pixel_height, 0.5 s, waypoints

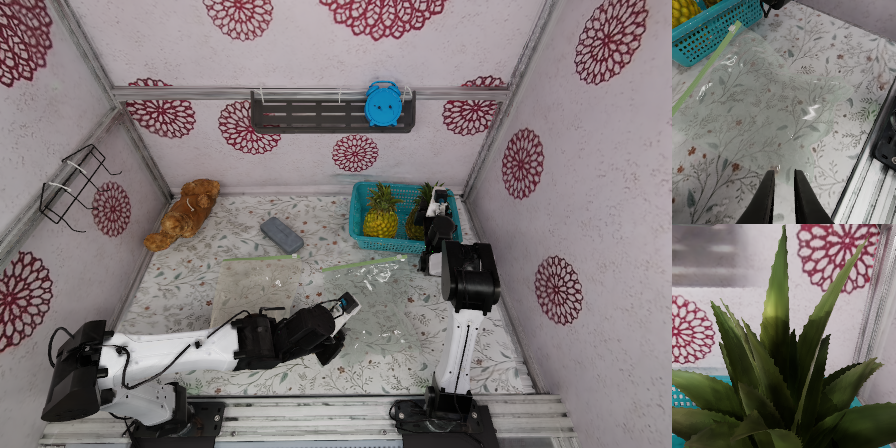R 299 711 707, 9 -10 99, 100 0 -9, 39. L 17 708 283, 61 66 43, 58 0 -82, 15. Camera 883, 0 76 64, 100 0 0

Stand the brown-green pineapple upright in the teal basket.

R432199168500501500461 L343329173500500500501
